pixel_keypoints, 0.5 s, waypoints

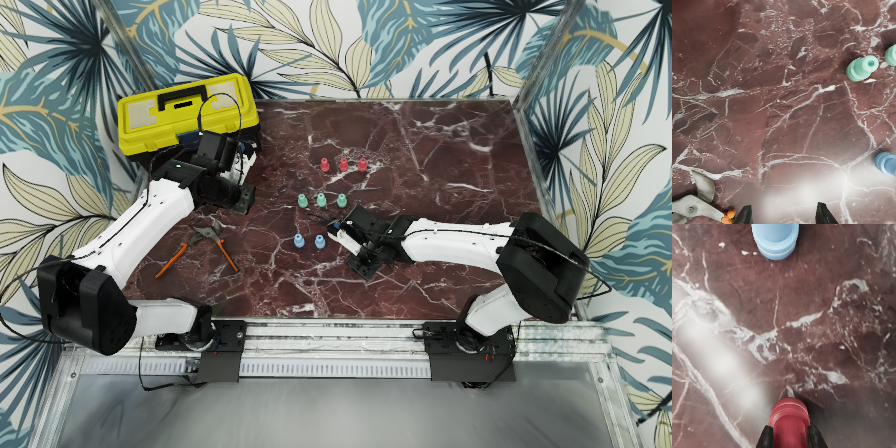R 56 89 897, -25 26 93, 59 -72 35, 17. L -214 -58 861, 15 7 99, 94 29 -16, 31. Camera 879, -2 -46 -89

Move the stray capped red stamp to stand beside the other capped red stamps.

R545520457522538465526529459 L386452500420468499398458500
